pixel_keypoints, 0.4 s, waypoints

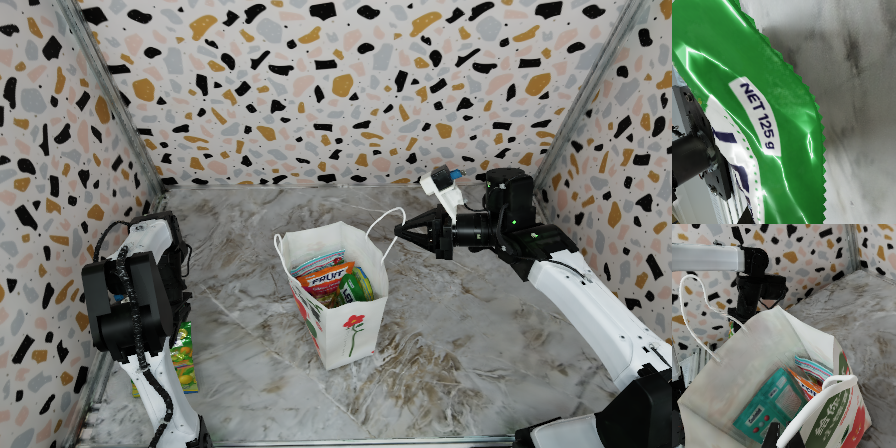R 118 12 713, -95 1 32, 28 -43 86, 5. L -345 243 830, -3 98 21, 1 -21 98, 22. Camera 883, 0 -63 -77

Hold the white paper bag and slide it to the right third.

R636509500564513503566506497 L338604538344678526338690534
